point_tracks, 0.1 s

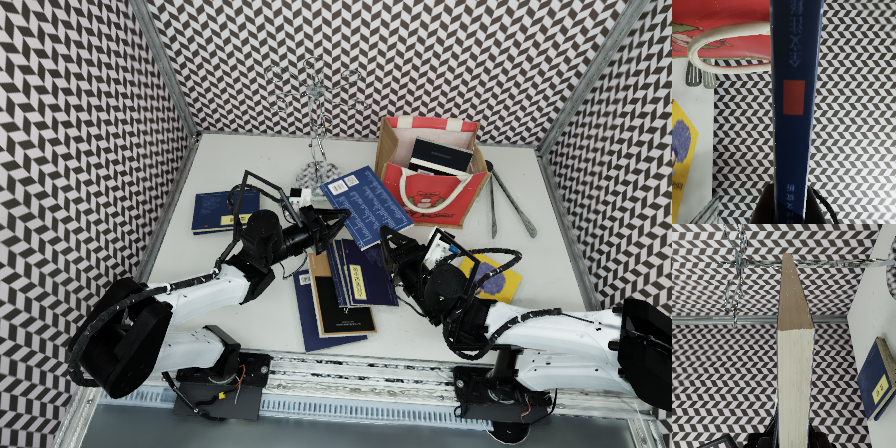R 100 21 743, -47 -73 49, 1 55 83, 15. L 19 -17 769, 87 -41 27, 0 -55 -83, 8. Camera 867, 0 -55 -83
0: (420.0, 282.4, 0.684)
1: (386.4, 229.7, 0.728)
2: (384.6, 238.8, 0.758)
10: (293.3, 239.8, 0.737)
11: (345.0, 211.7, 0.758)
12: (344.7, 219.5, 0.781)

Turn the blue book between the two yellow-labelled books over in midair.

0: (419.2, 281.3, 0.685)
1: (385.3, 230.7, 0.736)
2: (384.3, 236.0, 0.752)
10: (293.2, 240.0, 0.737)
11: (344.9, 213.3, 0.762)
12: (344.7, 218.7, 0.779)
